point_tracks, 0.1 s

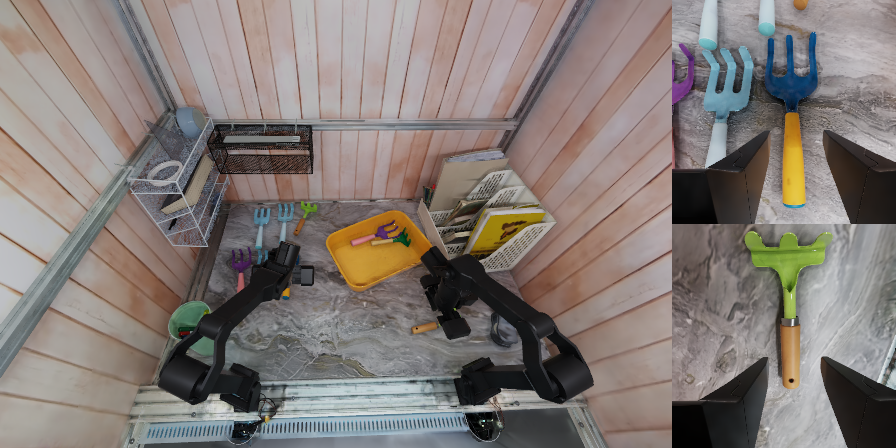R 303 272 814, 6 69 72, 20 70 -69, 37. L -166 160 902, -8 5 100, 100 4 8, 38. Camera 892, 0 -63 -77
0: (447.2, 294.9, 0.727)
1: (433.5, 306.5, 0.833)
2: (442.0, 324.1, 0.795)
10: (281.6, 277.7, 0.783)
11: (294.6, 272.5, 0.905)
12: (277.0, 272.2, 0.900)

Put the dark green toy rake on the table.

0: (446.6, 293.6, 0.728)
1: (432.9, 305.3, 0.835)
2: (441.5, 322.9, 0.796)
10: (281.7, 277.7, 0.783)
11: (294.6, 272.5, 0.905)
12: (277.0, 272.2, 0.900)
